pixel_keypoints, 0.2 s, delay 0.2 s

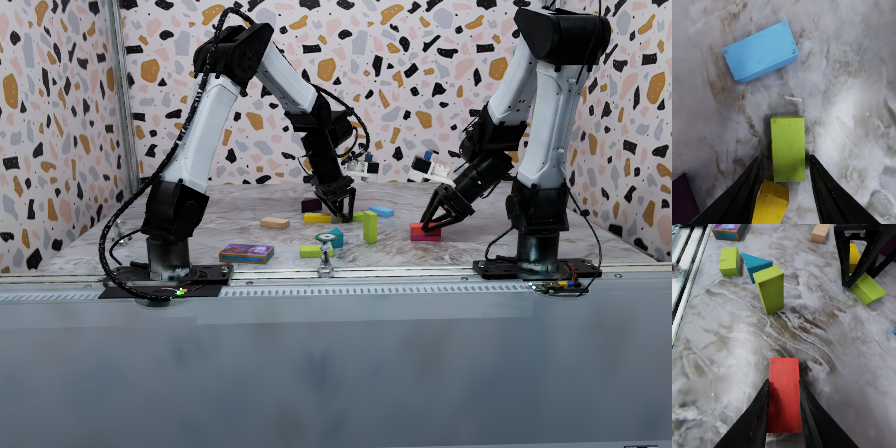R 183 0 1117, -70 67 22, 3 -28 96, 29. L 16 -23 1253, 32 86 39, 38 26 -89, 50. Camera 347, 0 -96 -28

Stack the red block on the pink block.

R636439500593508490588493509 L489413499509487517505483482
